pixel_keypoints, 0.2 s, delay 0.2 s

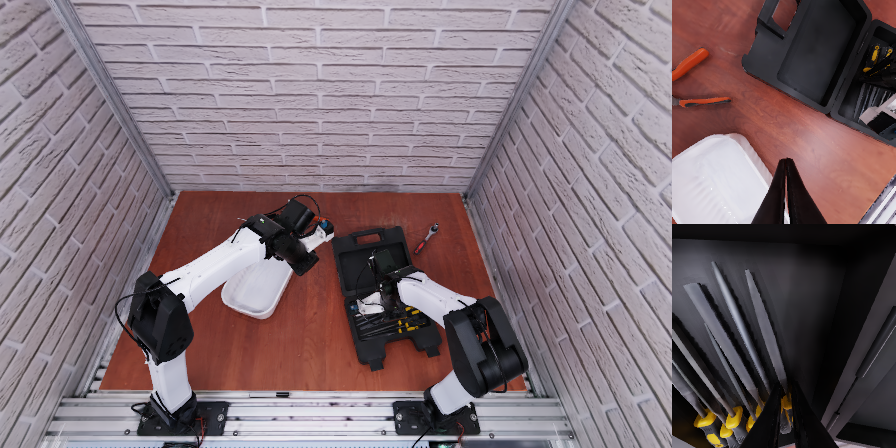R 149 245 926, 3 46 89, -20 -87 46, 9. L -72 108 870, 31 38 87, 61 62 -49, 0. Camera 901, 2 -62 -79

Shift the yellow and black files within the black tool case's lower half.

R560580465554610465548585475 L455538500
